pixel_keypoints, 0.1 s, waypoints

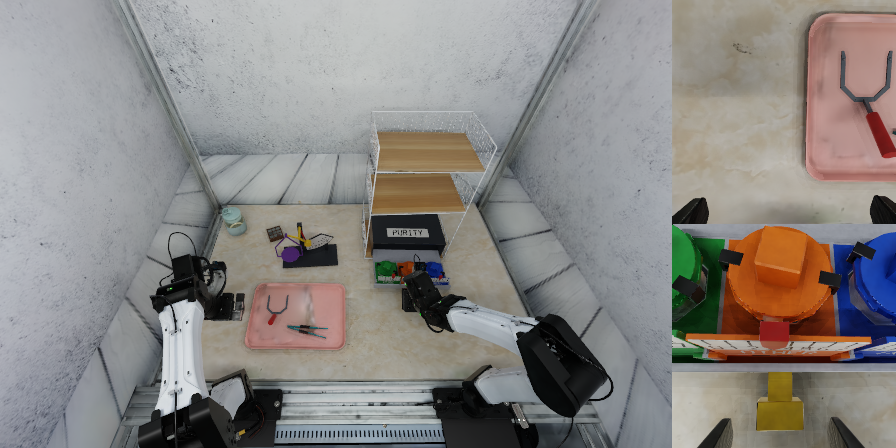R 257 233 918, 5 5 100, 100 0 -5, 56. L -307 236 771, 1 39 92, 100 -2 0, 93. Camera 890, 0 -66 -75

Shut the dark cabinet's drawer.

R587615506566601505587602506 L370620498410627499367629498
